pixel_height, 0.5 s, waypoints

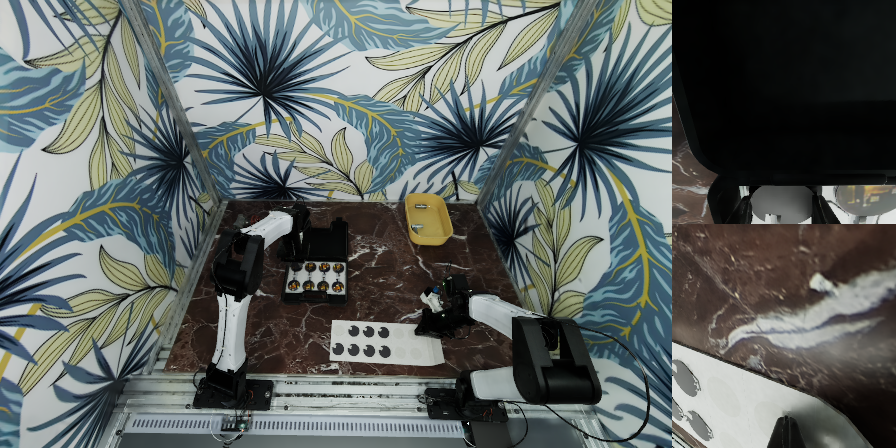R 257 856 320, -50 87 4, 86 50 -5, 0. L -139 839 554, 0 100 0, 100 0 -5, 33. Camera 870, 0 75 66, 100 -1 0

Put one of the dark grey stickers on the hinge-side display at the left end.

R420335005497501496500 L296265025499500500495
